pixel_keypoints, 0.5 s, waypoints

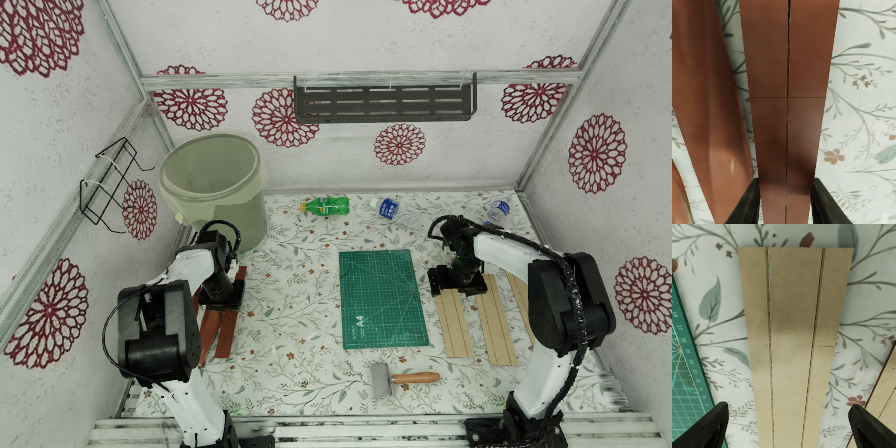R 308 183 929, 1 63 78, 100 -2 0, 88. L -277 219 913, 2 62 79, 100 0 -2, 35. Camera 878, -2 -64 -77

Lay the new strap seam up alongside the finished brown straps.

R623577523591610520633610519 L385597524406629520388629520
